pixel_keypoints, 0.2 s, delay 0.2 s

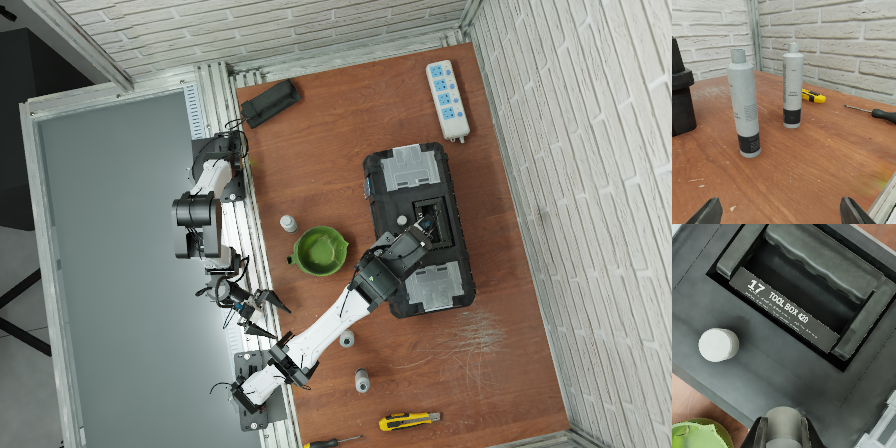R 152 54 1112, 32 -20 93, 71 70 -9, 20. L -146 250 1223, 87 50 -6, -50 86 -9, 70. Camera 1332, -1 -13 -99

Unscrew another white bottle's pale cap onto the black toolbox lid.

R555549518563523514570532516 L397609493428668492445625492
